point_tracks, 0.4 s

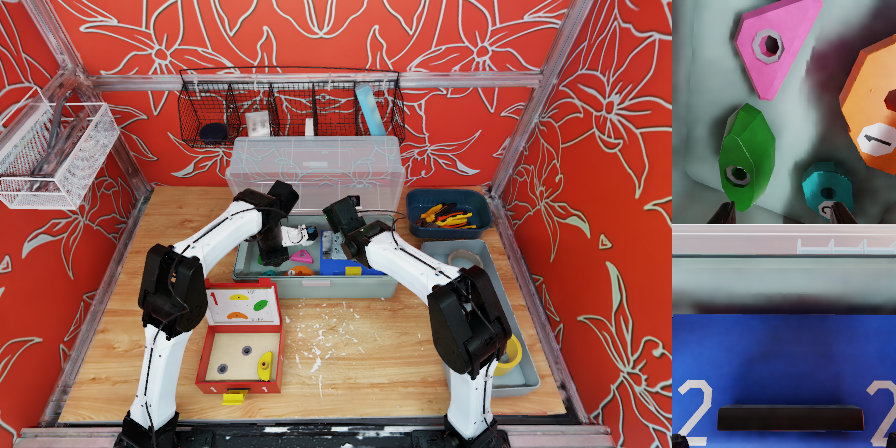R 42 52 937, 1 4 100, 100 -1 -1, 95. L -161 82 978, -4 48 88, 28 85 -45, 50. Camera 877, -1 -64 -76
0: (354.4, 245.3, 0.817)
1: (329.8, 244.5, 0.937)
2: (375.0, 244.1, 0.937)
10: (269.7, 234.5, 0.872)
11: (277.9, 266.7, 0.962)
12: (272.4, 243.5, 0.993)

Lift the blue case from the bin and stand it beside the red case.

0: (354.5, 245.3, 0.817)
1: (330.0, 244.3, 0.938)
2: (375.6, 243.9, 0.936)
10: (268.9, 232.5, 0.869)
11: (277.1, 264.8, 0.960)
12: (271.7, 241.4, 0.991)
